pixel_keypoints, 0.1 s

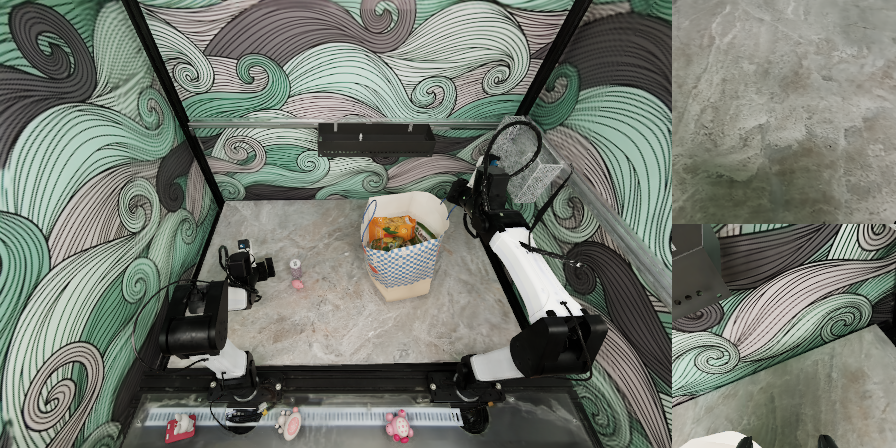R 362 -109 794, 11 -45 89, 93 36 7, 31. L -286 139 966, -9 -26 96, 99 -15 5, 95. Camera 887, 0 -65 -76

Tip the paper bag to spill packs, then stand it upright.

R637468502620444503626447500 L413581500
